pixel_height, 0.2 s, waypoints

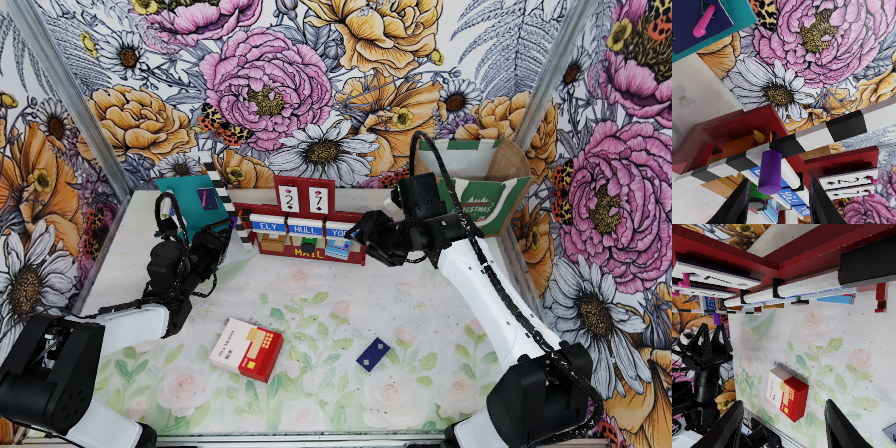R 52 631 490, -61 67 42, 70 71 -10, 56. L -243 686 571, 36 8 93, 36 -93 -6, 43. Camera 885, 1 76 65, 100 -1 0

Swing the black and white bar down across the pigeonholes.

R359242255500500500499 L232225190499499501499
